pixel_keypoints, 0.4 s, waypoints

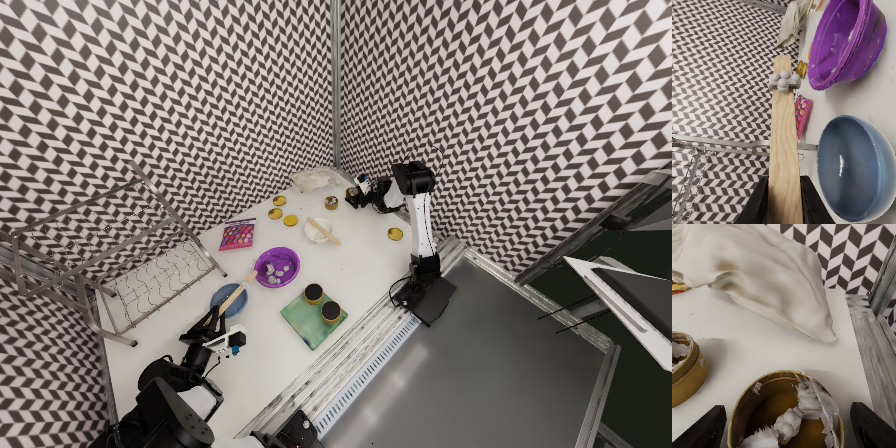R 81 -147 1091, -76 -23 60, 59 -62 52, 91. L -332 248 627, 7 -71 70, 25 69 67, 19. Camera 765, 0 -64 -77

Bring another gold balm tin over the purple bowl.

R538461501514460514520451486 L361704500385634490380629511
